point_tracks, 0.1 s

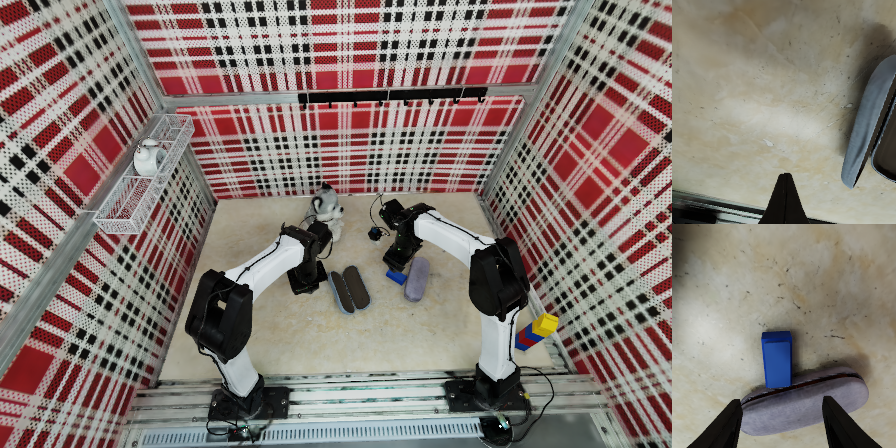R 199 123 926, 3 57 82, 62 -65 43, 56. L -76 195 856, 3 64 77, 94 -28 20, 0. Camera 881, -2 -65 -76
0: (404.5, 243.1, 0.827)
1: (391.8, 271.0, 0.909)
2: (404.4, 254.3, 0.942)
10: (305.8, 268.6, 0.764)
11: (313.5, 288.7, 0.858)
12: (307.0, 290.9, 0.854)

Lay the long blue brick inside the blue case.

0: (405.1, 243.7, 0.838)
1: (393.0, 274.0, 0.911)
2: (404.9, 258.2, 0.948)
